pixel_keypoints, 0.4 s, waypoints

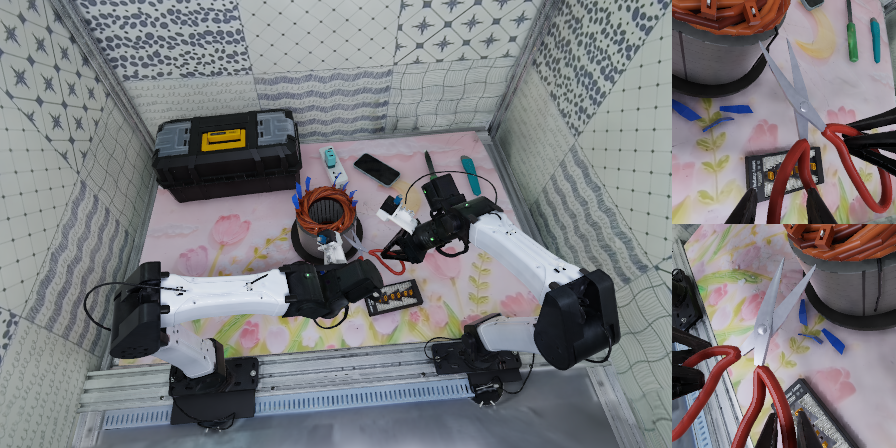R 119 66 860, -72 38 58, 41 -44 80, 10. L 44 108 828, 32 -16 93, 86 -35 -36, 30. Camera 930, -2 -54 -84

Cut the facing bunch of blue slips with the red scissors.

R596514500550546505552540495 L497606461526573467503584469
